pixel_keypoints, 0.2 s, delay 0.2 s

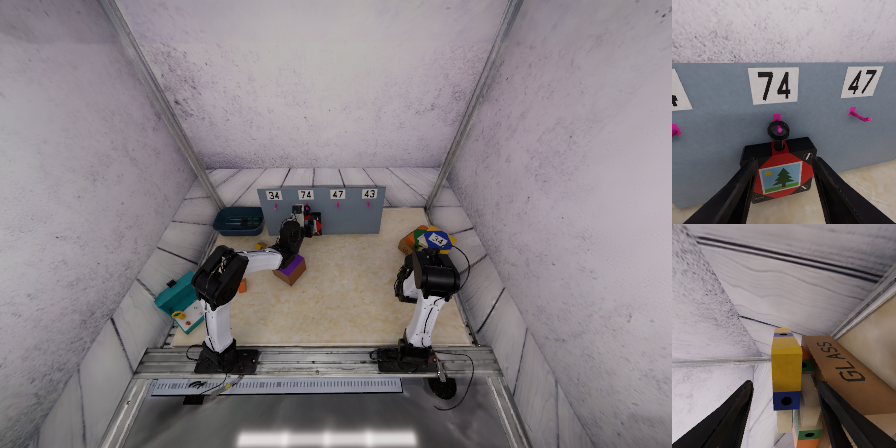R 407 132 918, 80 -41 44, -5 69 73, 64. L -135 -29 958, 16 -64 75, 99 10 -13, 55. Camera 893, 0 -66 -75

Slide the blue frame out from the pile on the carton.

R581566511602535516596550506 L461518500
